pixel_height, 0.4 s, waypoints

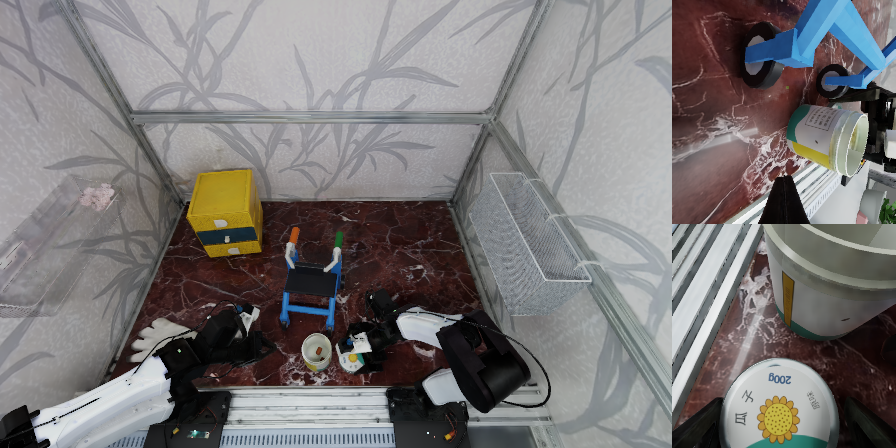R 56 890 243, -62 76 -20, -30 0 95, 90. L -166 824 244, 67 70 25, 71 -70 4, 0. Camera 903, 1 77 64, 100 -1 0

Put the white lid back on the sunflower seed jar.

R354358008499500497493 L272348079500500500500
